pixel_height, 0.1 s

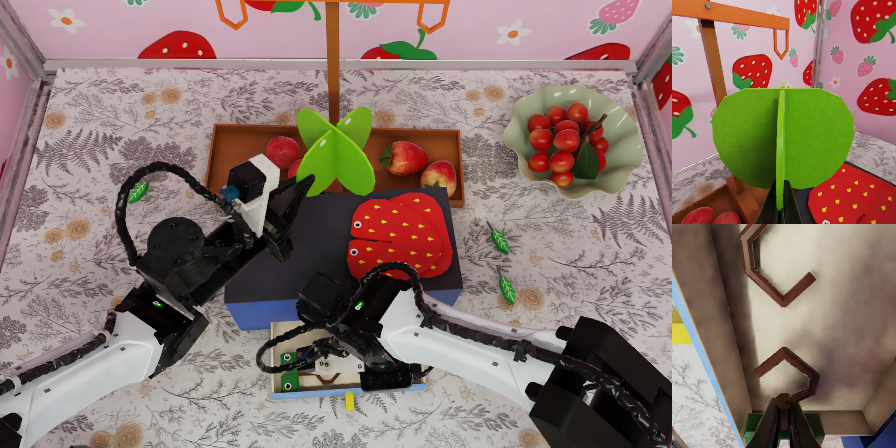R 66 828 173, 14 99 2, -7 -1 100, 10. L -46 613 348, 70 -2 72, 72 0 -70, 3. Camera 867, -1 90 43, 100 1 0

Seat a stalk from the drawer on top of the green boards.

R392353099501500502490 L303183255500500500497
